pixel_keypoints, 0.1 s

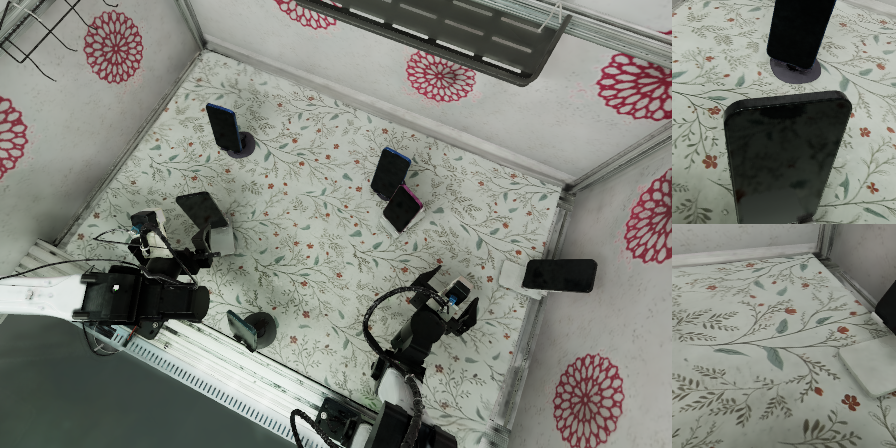R 257 135 746, 68 -56 47, 71 65 -26, 93. L -312 15 708, 6 -70 71, 99 -2 -10, 93. Camera 853, 0 -30 -95

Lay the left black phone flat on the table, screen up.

R587650500 L325580502375509502323510502
